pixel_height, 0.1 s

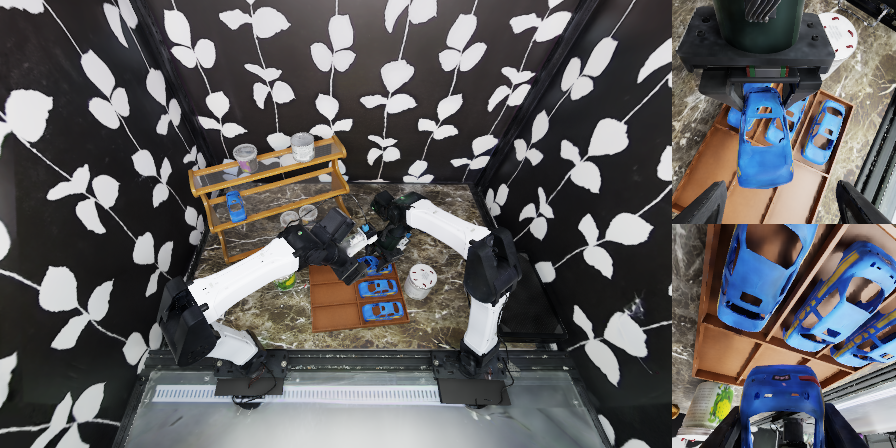R 125 751 428, -34 92 -20, 55 2 -84, 50. L 60 665 372, 54 81 22, 50 -10 -86, 73. Camera 873, 1 79 61, 100 -1 0

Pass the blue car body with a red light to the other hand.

R378262125496506493459 L362262183508496498501
